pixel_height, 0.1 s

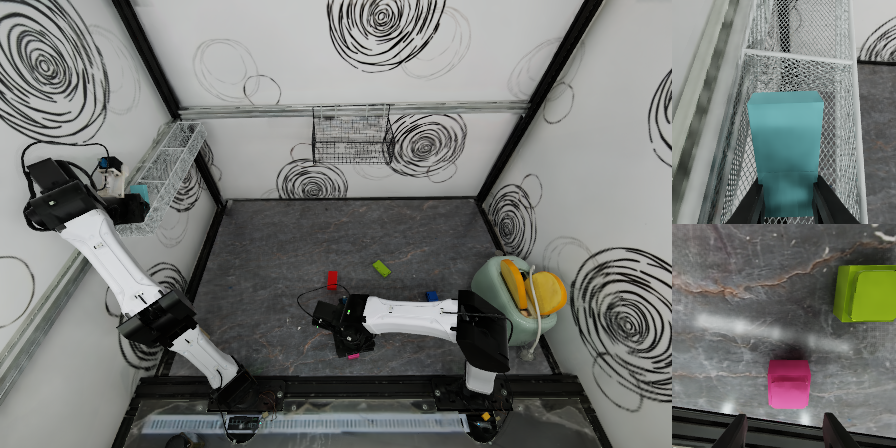R 40 827 232, 0 100 0, 98 0 20, 49. L -498 501 472, -10 70 71, 99 1 13, 31. Camera 885, -1 77 64, 100 1 0

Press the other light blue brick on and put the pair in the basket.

R353349044500501500501 L139210382498500498514
